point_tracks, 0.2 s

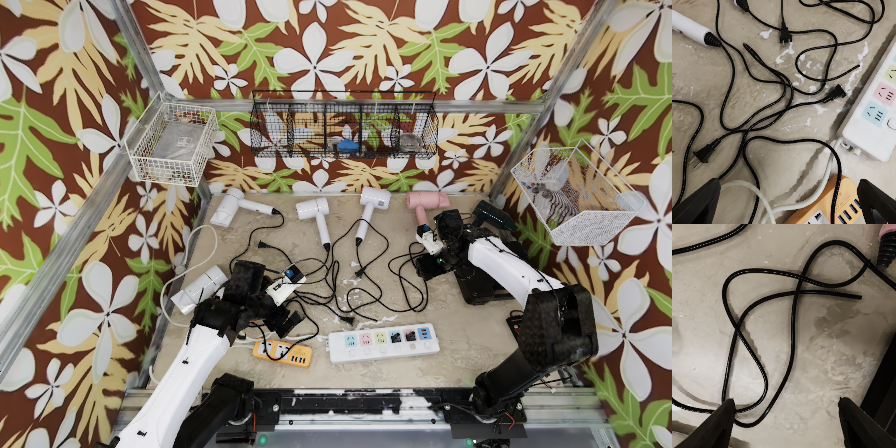R 283 135 905, -12 40 91, 92 -31 25, 76. L -117 205 770, 48 17 86, 65 59 -48, 95. Camera 887, 0 -62 -78
0: (448.4, 256.8, 0.796)
1: (416.7, 274.5, 0.893)
2: (443.4, 263.4, 0.917)
10: (257.2, 307.2, 0.667)
11: (303.7, 321.1, 0.743)
12: (277.8, 288.6, 0.798)

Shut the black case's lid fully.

0: (449.7, 254.4, 0.785)
1: (416.6, 270.9, 0.883)
2: (443.9, 259.9, 0.907)
10: (257.3, 307.2, 0.667)
11: (303.8, 321.2, 0.743)
12: (277.9, 288.6, 0.798)
